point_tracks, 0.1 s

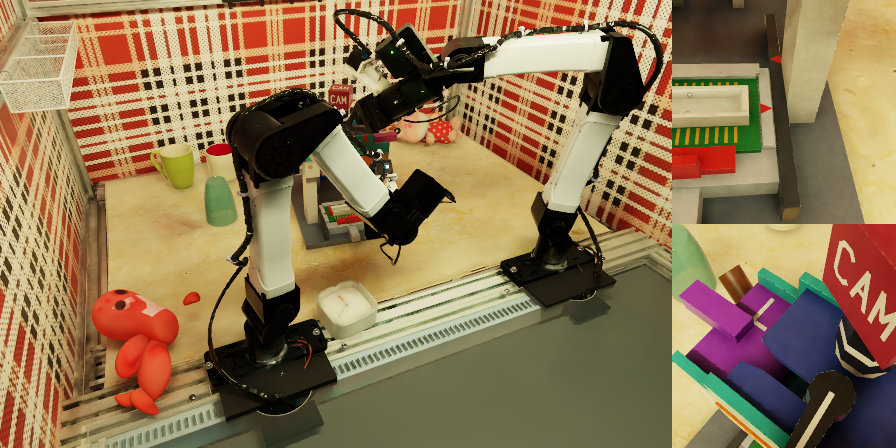R 41 -203 920, -64 20 75, 61 -46 64, 31. L 96 -21 974, -9 -15 98, 99 -13 7, 0. Camera 640, 0 -82 -58
0: (400.9, 98.1, 0.831)
1: (349.0, 126.6, 0.904)
2: (363.7, 118.5, 0.937)
10: (393.6, 222.7, 0.856)
11: (386.1, 213.6, 0.975)
12: (376.9, 214.9, 0.973)

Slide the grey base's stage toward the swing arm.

0: (399.6, 109.9, 0.842)
1: (348.2, 137.1, 0.915)
2: (362.3, 129.0, 0.947)
10: (390.1, 222.5, 0.856)
11: (381.4, 219.1, 0.976)
12: (372.2, 218.3, 0.974)
